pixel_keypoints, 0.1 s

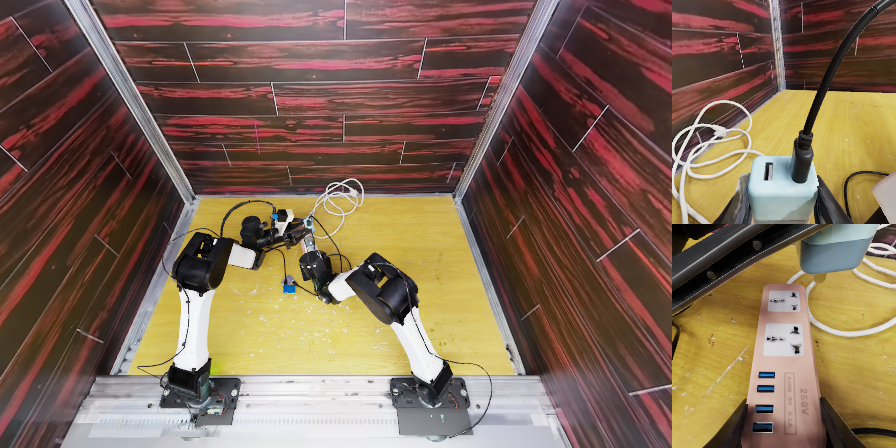R -86 119 1016, -26 -34 90, 95 -25 17, 49. L -102 7 979, 93 -30 23, 37 77 -52, 41. Camera 891, -1 -63 -78

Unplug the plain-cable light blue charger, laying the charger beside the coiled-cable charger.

R483573493465551491487543494 L437518501472504513469499493
